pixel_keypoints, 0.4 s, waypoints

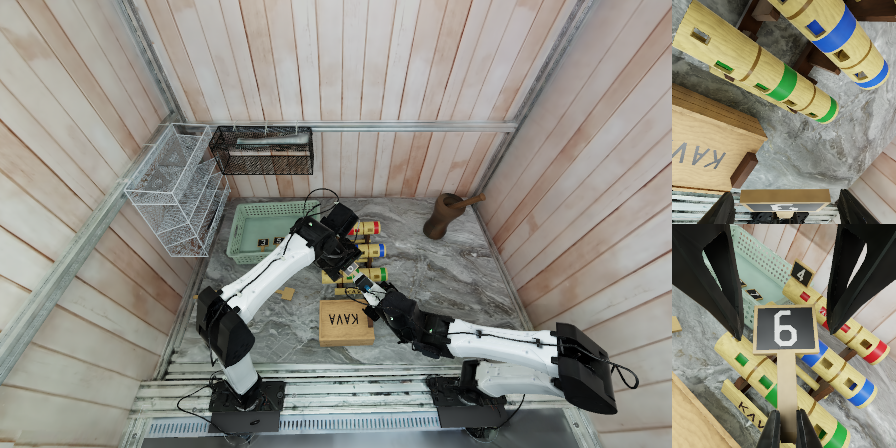R 84 170 779, -46 -42 78, 73 -69 6, 11. L 34 120 787, 35 42 84, 70 -71 6, 61. Camera 904, 0 -63 -77

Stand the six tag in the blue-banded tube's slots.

R555631500526593501532585500 L497541500518552499506571501
